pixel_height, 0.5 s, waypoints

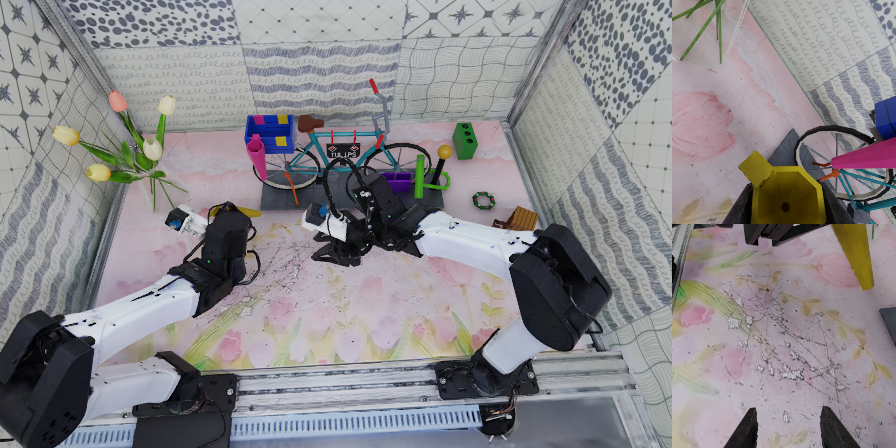R -42 718 372, -80 60 4, 8 5 100, 37. L -244 697 443, -27 38 89, 54 -70 47, 36. Camera 858, -1 86 51, 100 1 0

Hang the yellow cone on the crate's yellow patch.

R319248139500500500499 L252231163497553501464
